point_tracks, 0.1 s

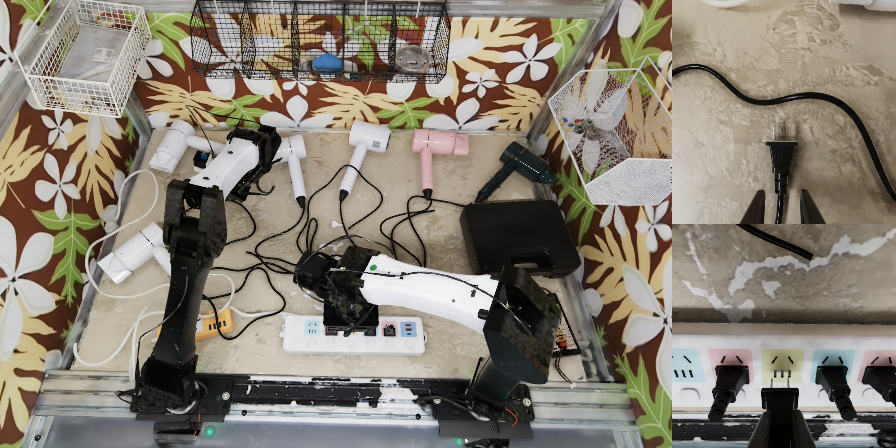R 29 204 824, 2 53 85, 100 0 -3, 14. L -289 -86 1050, -62 29 73, 19 -85 50, 24. Camera 898, -1 -52 -86
0: (351.1, 302.9, 0.722)
1: (342.2, 323.9, 0.825)
2: (358.6, 324.1, 0.824)
10: (246.2, 173.7, 0.962)
11: (227.7, 184.2, 1.061)
12: (222.1, 198.0, 1.039)

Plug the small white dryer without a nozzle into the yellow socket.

0: (351.6, 305.0, 0.727)
1: (346.3, 325.8, 0.829)
2: (356.1, 325.9, 0.829)
10: (244.7, 178.0, 0.981)
11: (226.5, 188.3, 1.079)
12: (220.7, 201.7, 1.056)
